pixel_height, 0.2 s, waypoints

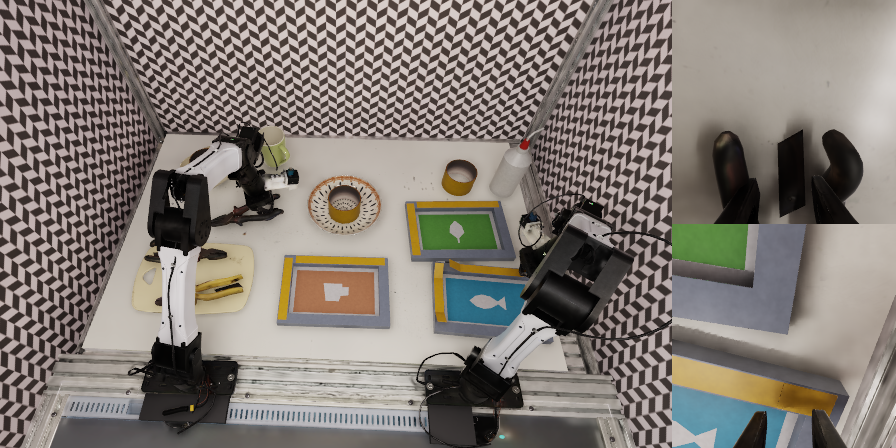R 461 879 442, -4 99 15, 99 2 16, 26. L -194 900 655, 22 97 6, 27 0 -96, 31. Camera 926, -1 84 55, 100 1 0

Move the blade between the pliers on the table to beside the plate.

R515261084500500499501 L269209012498501501501
